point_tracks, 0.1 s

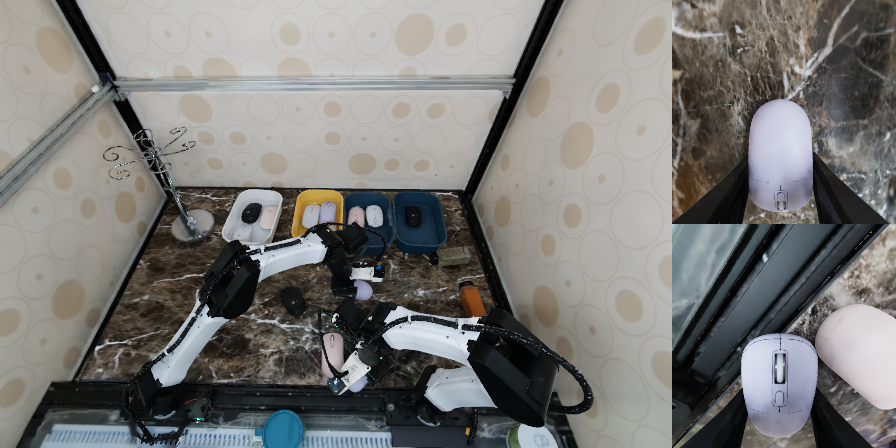R 71 360 795, -8 70 71, -64 -58 50, 58. L 46 191 946, 31 64 71, -5 75 -66, 58. Camera 858, 0 -66 -75
0: (372.1, 348.3, 0.710)
1: (375.5, 381.5, 0.776)
2: (354.0, 356.4, 0.815)
10: (339.3, 266.3, 0.861)
11: (351.1, 300.3, 0.921)
12: (351.7, 277.1, 0.972)

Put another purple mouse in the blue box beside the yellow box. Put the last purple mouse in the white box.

0: (373.6, 343.6, 0.696)
1: (374.7, 375.6, 0.765)
2: (357.1, 354.5, 0.797)
10: (338.2, 260.7, 0.843)
11: (350.1, 293.6, 0.907)
12: (350.5, 274.3, 0.949)
